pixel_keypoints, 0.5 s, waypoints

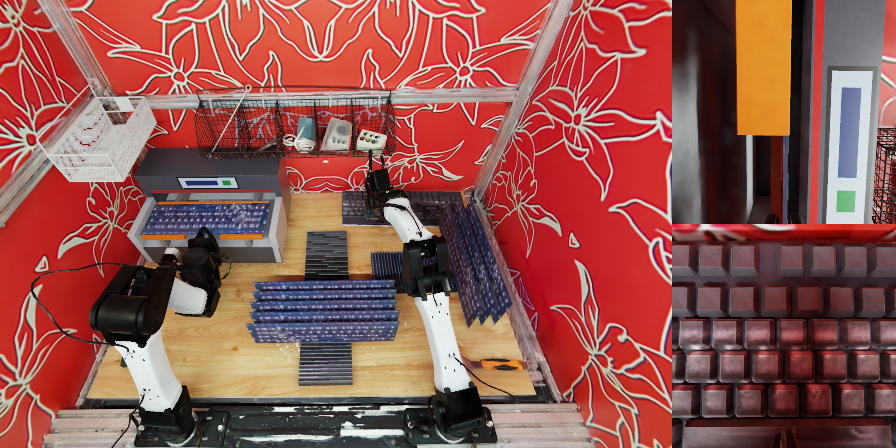R 149 -45 1127, 5 8 100, 100 -1 -5, 0. L -384 22 949, -33 -71 63, -2 -66 -75, 2. Camera 873, -2 -64 -76

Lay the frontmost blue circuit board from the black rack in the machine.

R546474500540481500546481500 L370564490365506477371525505
